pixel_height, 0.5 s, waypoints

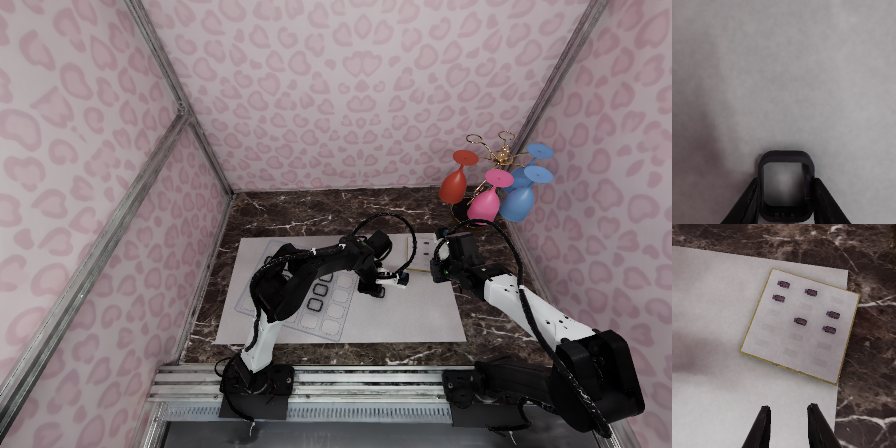R 274 779 422, -10 81 58, 98 0 17, 27. L 92 865 384, 32 94 -9, -22 -2 -98, 37. Camera 887, -4 79 61, 100 5 0

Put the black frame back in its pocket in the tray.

R438265108500500500503 L366281072502503500463
